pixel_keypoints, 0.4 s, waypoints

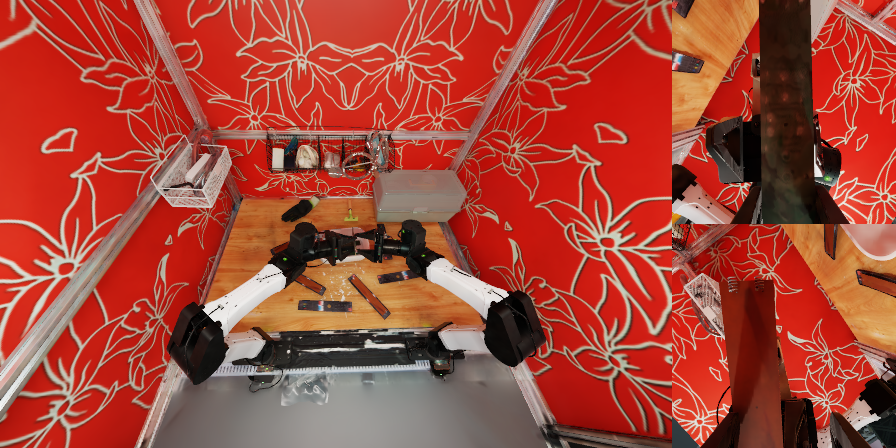R 78 68 724, -96 -7 28, 1 96 27, 54. L 57 65 684, 91 -13 40, 0 -94 -33, 30. Camera 851, 2 -63 -78

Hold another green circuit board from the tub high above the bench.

R556531501522508498521541504 L484541504518523503518539498
